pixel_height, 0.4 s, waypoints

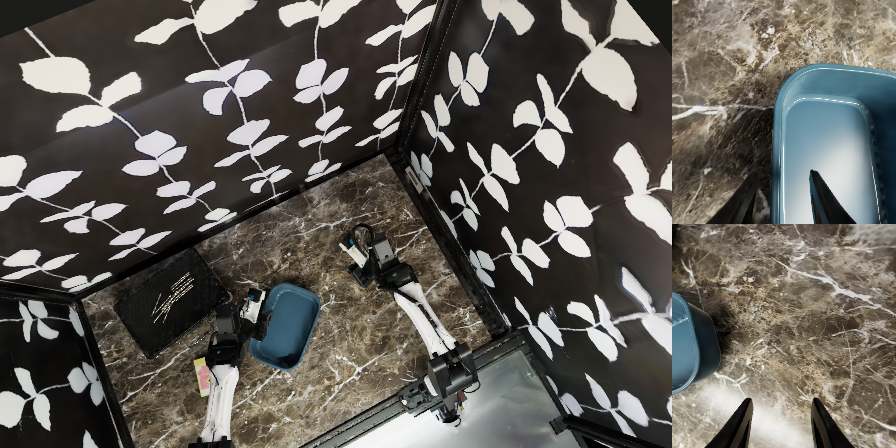R 63 1281 210, -50 83 23, 66 19 73, 41. L -205 1345 80, 37 77 52, 91 -19 -36, 41. Camera 1415, 1 97 25, 100 -1 0

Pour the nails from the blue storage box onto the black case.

R354265134500500500501 L249320139502500500501
